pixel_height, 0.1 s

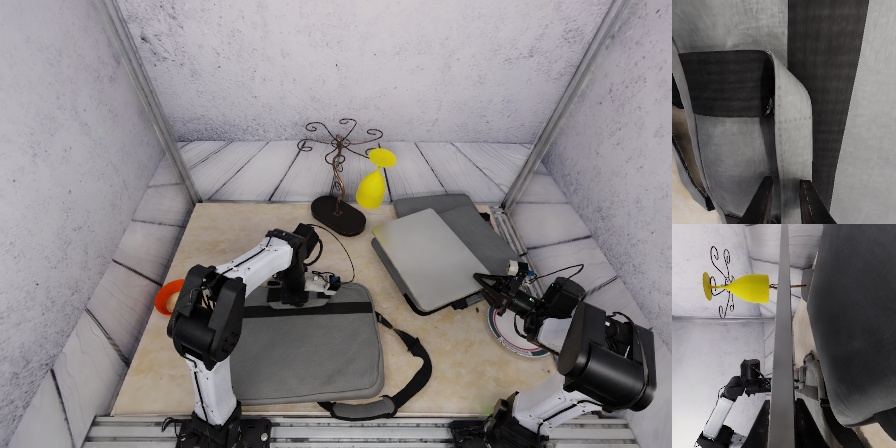R 373 727 456, -76 8 65, 7 100 -4, 13. L -94 808 439, 5 100 -1, 6 -1 -100, 16. Camera 876, 1 75 66, 100 -1 0

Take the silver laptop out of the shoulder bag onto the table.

R478280149500500500487 L299301066500500502490
